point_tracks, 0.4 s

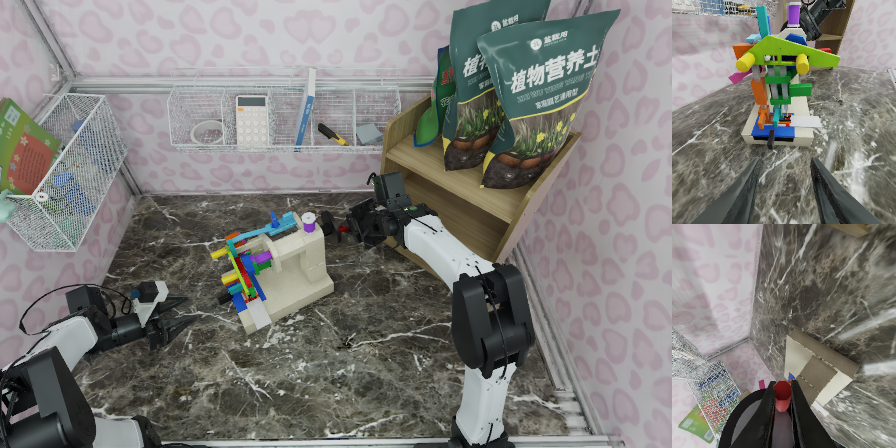R 25 7 923, -57 7 82, 36 92 17, 16. L -322 183 827, 80 -21 56, 54 65 -54, 49. Camera 879, -1 -64 -77
0: (379.3, 223.3, 0.824)
1: (343.9, 220.1, 0.920)
2: (349.1, 233.7, 0.926)
10: (125.2, 329.0, 0.760)
11: (192.4, 321.5, 0.809)
12: (181.6, 296.9, 0.846)

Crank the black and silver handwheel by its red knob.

0: (373.4, 214.5, 0.831)
1: (338.8, 211.2, 0.926)
2: (342.9, 222.2, 0.932)
10: (125.2, 329.1, 0.760)
11: (192.5, 321.5, 0.808)
12: (181.6, 296.8, 0.846)
